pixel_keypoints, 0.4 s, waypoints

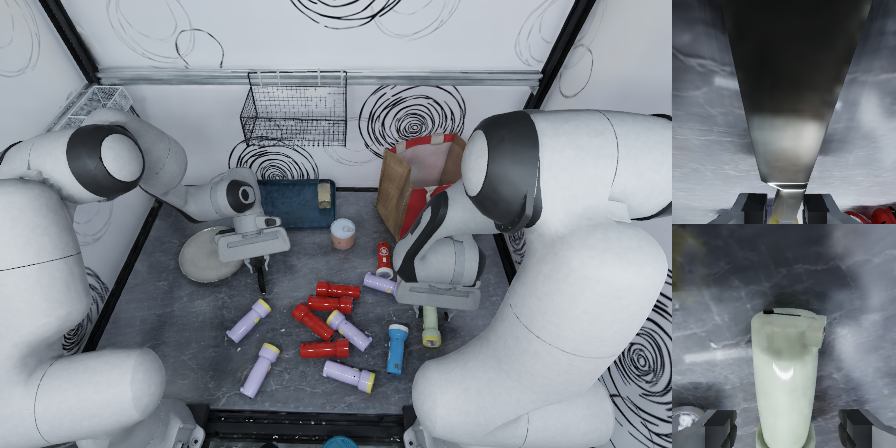R 248 233 883, -4 91 41, 99 9 -9, 57. L -222 127 993, 18 98 9, 97 -19 13, 19. Camera 878, 0 -63 -78

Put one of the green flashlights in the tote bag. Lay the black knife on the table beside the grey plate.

R602588515581643514607648516 L416506509433564511415569509
